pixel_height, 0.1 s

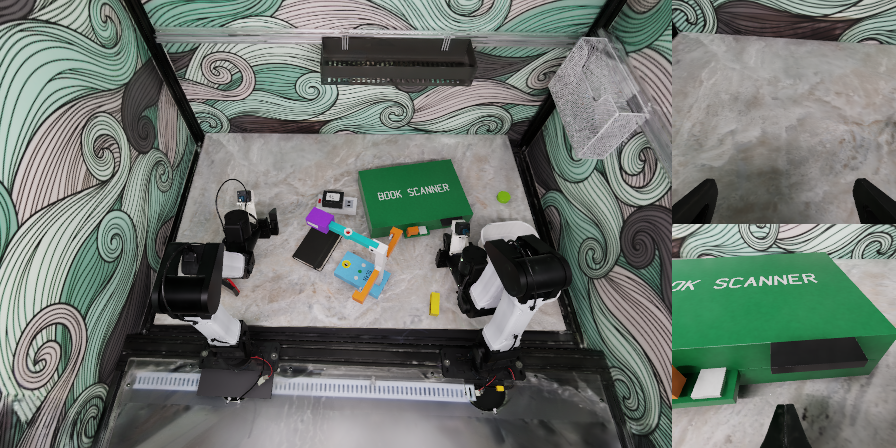R 311 916 490, -8 34 94, 100 3 8, 0. L -239 885 560, 6 43 90, 100 -7 -3, 92. Camera 956, -1 86 51, 100 1 0

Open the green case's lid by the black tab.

R450237038502503498500 L258212071
